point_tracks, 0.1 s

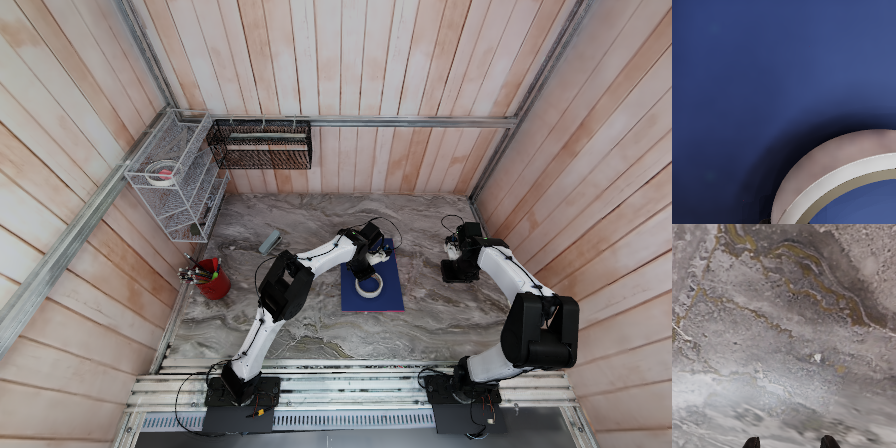R 373 179 893, -1 49 87, 100 0 1, 29. L 98 178 969, 23 53 82, 43 70 -57, 12. Camera 892, 0 -63 -78
0: (465.0, 265.7, 0.789)
1: (442.2, 278.7, 0.893)
2: (457.2, 278.7, 0.894)
10: (358.0, 259.8, 0.871)
11: (365.6, 277.5, 0.960)
12: (361.3, 270.4, 0.978)

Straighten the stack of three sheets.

0: (465.0, 265.7, 0.789)
1: (442.0, 278.7, 0.893)
2: (457.4, 278.7, 0.894)
10: (358.0, 259.8, 0.871)
11: (367.3, 280.4, 0.953)
12: (359.6, 267.7, 0.985)
